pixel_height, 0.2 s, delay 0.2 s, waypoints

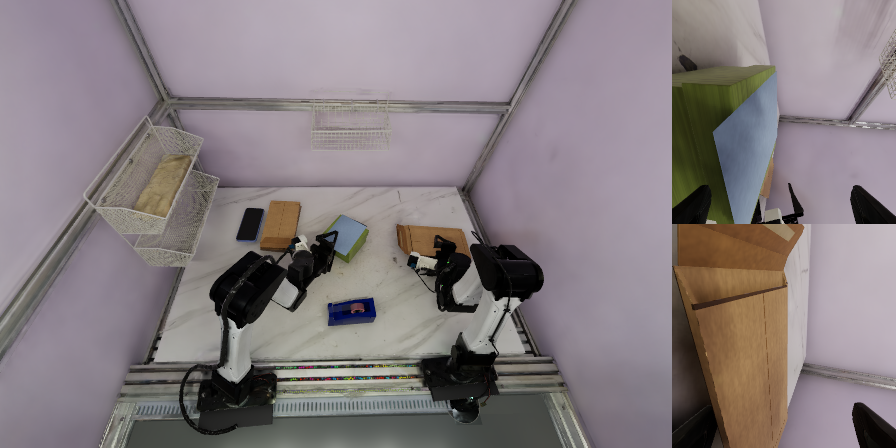R 377 823 533, 2 32 95, 1 -95 32, 92. L 11 770 512, 54 14 83, 8 -99 12, 92. Camera 875, 2 79 61, 100 -3 0

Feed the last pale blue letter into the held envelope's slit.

R435248052501501500419 L333244104500500500420
